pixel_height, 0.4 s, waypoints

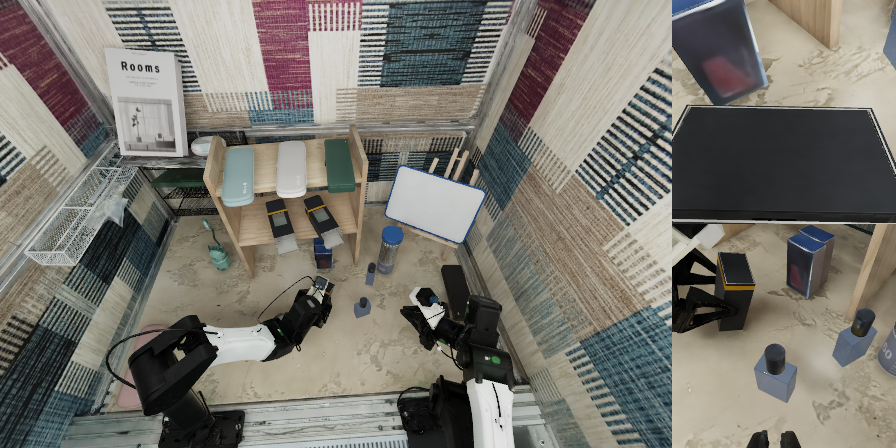R 176 696 291, -68 42 60, 66 -1 75, 7. L -54 820 394, 30 51 81, 90 14 -42, 61. Camera 900, 0 77 64, 100 0 0

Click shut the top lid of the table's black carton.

R405311210501496502499 L330278096528445479498
